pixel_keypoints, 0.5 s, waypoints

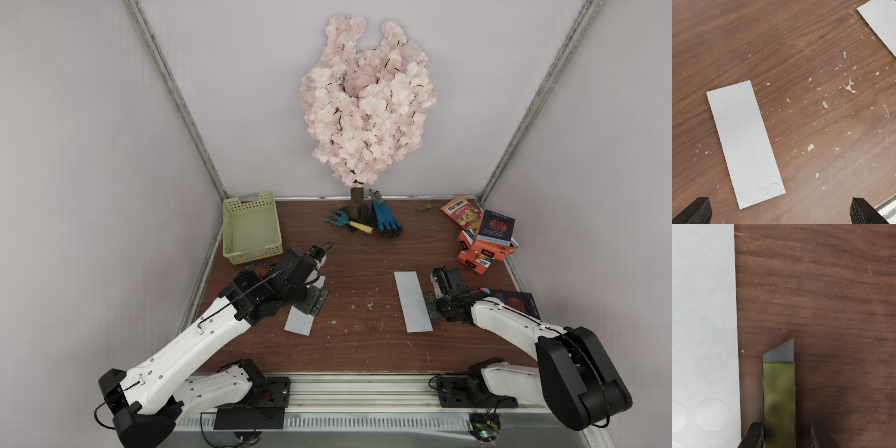R 329 272 893, 1 30 95, 100 -6 0, 29. L -66 171 710, 30 16 94, 85 40 -34, 78. Camera 887, -2 -64 -77

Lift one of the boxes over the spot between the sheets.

R645569392618567418646576397 L454602500490610502461585498
